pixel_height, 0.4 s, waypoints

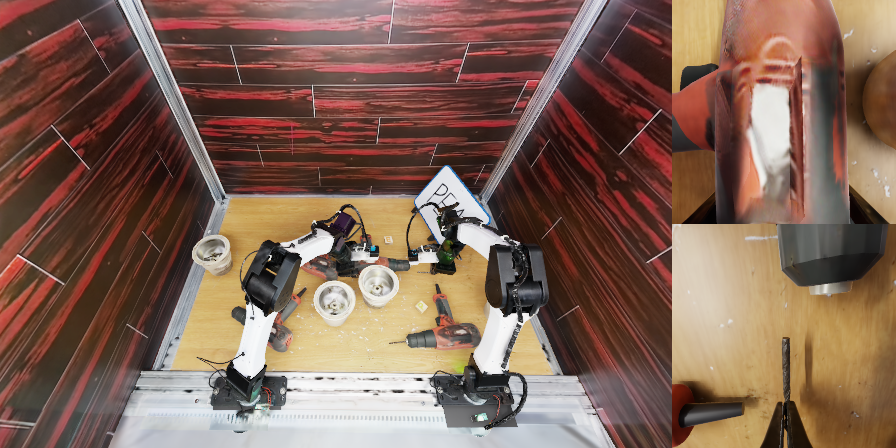R 329 860 488, -13 99 -2, 8 3 100, 4. L 60 863 511, 44 89 8, -1 9 -100, 67. Camera 897, -1 78 63, 100 1 0

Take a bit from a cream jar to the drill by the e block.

R436269052504502501496 L361268040498520492459
